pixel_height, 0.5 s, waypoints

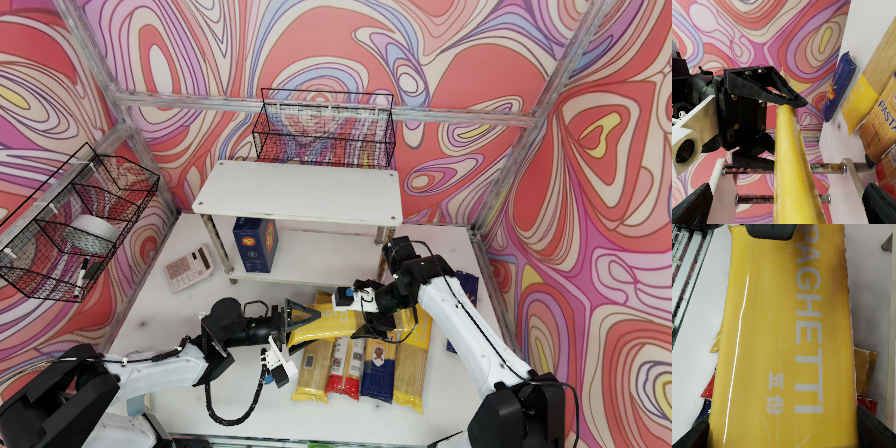R 53 657 315, -65 76 -2, -11 -7 99, 80. L -35 651 294, 99 2 12, -2 100 -2, 93. Camera 861, 2 74 68, 100 -2 0

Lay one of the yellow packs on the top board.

R351317210499500506460 L314326210500500499407
